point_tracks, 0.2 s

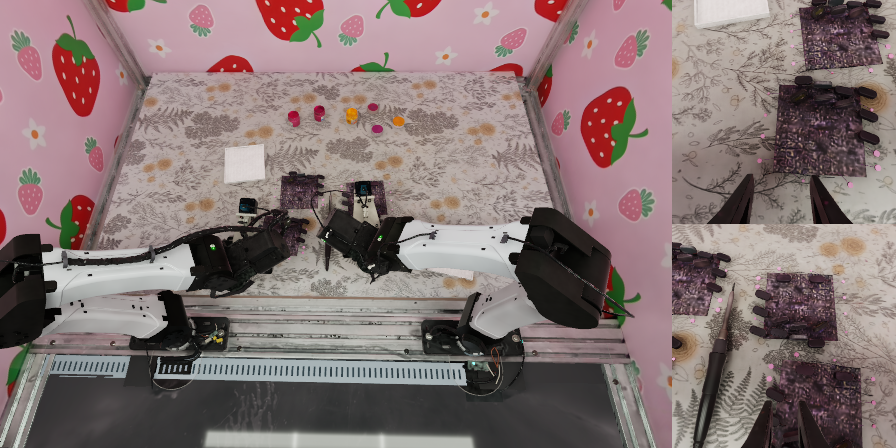R 60 12 847, -1 -25 97, 100 -9 -1, 19. L -175 46 848, 2 -22 97, 100 6 -1, 40. Camera 832, -2 -46 -89
0: (368.8, 245.9, 0.730)
1: (354.6, 230.1, 0.847)
2: (372.6, 228.5, 0.847)
10: (241.7, 262.7, 0.731)
11: (269.7, 245.9, 0.847)
12: (242.5, 244.2, 0.848)

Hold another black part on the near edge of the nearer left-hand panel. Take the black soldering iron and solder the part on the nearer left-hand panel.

0: (392.3, 245.8, 0.722)
1: (369.9, 235.7, 0.839)
2: (387.2, 232.2, 0.841)
10: (263.3, 259.0, 0.736)
11: (287.9, 238.6, 0.850)
12: (260.8, 238.2, 0.851)
